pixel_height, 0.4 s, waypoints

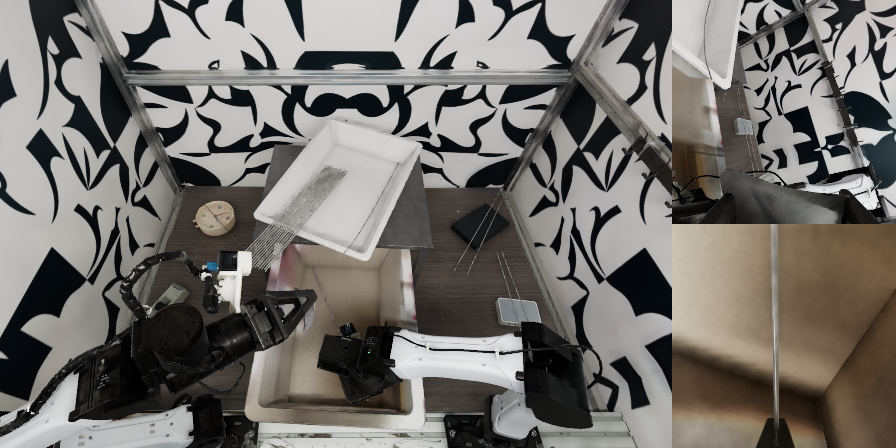R 69 824 188, -3 100 2, 94 2 35, 2. L -47 494 231, 80 17 57, 38 -89 -26, 61. Camera 903, 1 79 61, 100 -1 0

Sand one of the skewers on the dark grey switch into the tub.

R365389072500498497498 L301302409500500500496
